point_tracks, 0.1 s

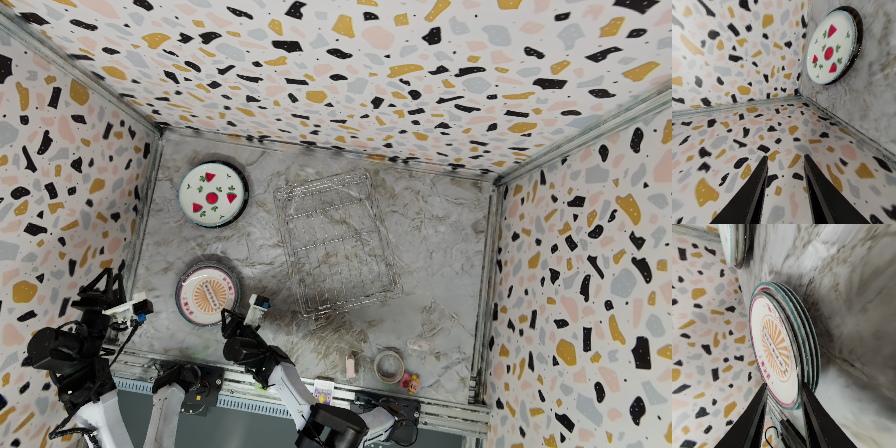R -322 269 1031, -65 -46 60, 45 41 79, 33. L -532 124 813, 4 -88 48, 0 48 88, 36. Camera 1119, 0 -12 -99
0: (249.0, 339.6, 0.958)
1: (222.9, 311.5, 1.010)
2: (235.1, 315.1, 1.052)
10: (93.1, 327.7, 0.755)
11: (118.9, 280.2, 0.838)
12: (105.2, 271.9, 0.789)

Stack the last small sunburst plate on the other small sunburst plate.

0: (254.5, 347.0, 0.942)
1: (229.2, 318.3, 1.001)
2: (242.1, 322.3, 1.041)
10: (93.1, 327.6, 0.755)
11: (119.0, 280.2, 0.838)
12: (105.3, 271.8, 0.789)
